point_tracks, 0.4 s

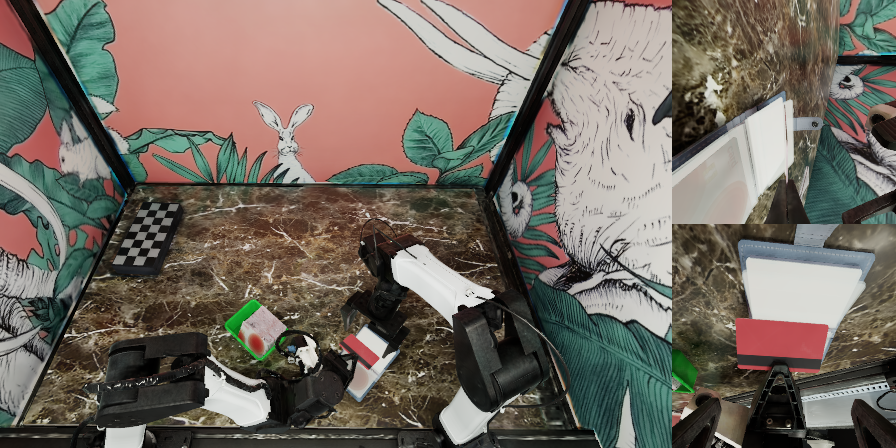R 65 243 805, -28 81 52, 80 50 -35, 93. L 36 296 829, 58 -24 77, 32 -81 -50, 0. Camera 881, 1 -63 -77
0: (385.8, 298.7, 0.743)
1: (345.1, 323.0, 0.825)
2: (388.8, 354.8, 0.786)
10: (318.6, 391.2, 0.736)
11: (354.2, 356.2, 0.824)
12: (351.0, 362.0, 0.834)

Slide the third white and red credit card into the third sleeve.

0: (384.9, 306.4, 0.749)
1: (345.4, 329.2, 0.834)
2: (387.1, 363.4, 0.787)
10: (322.8, 391.5, 0.728)
11: (359.6, 354.6, 0.811)
12: (356.8, 360.4, 0.822)
